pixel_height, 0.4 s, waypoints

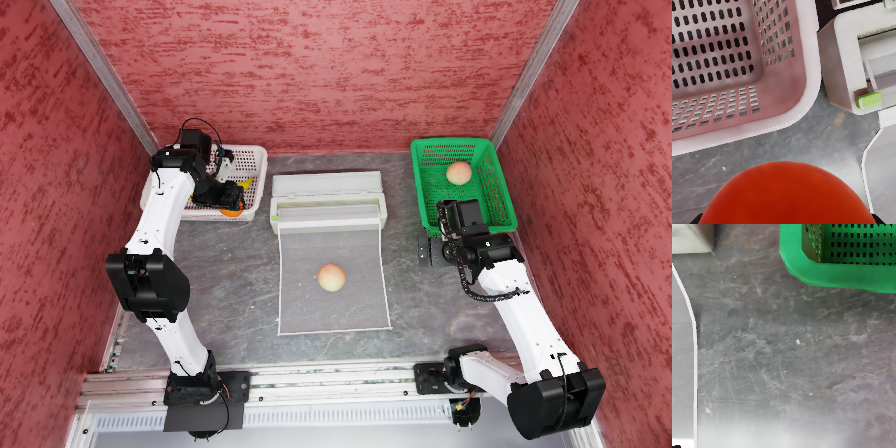R 259 766 389, -2 89 46, 100 -1 6, 90. L -276 756 523, 18 95 27, 97 -13 -21, 62. Camera 948, 0 85 52, 100 0 0

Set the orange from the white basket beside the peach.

R441251182500500500501 L272238168502559496498
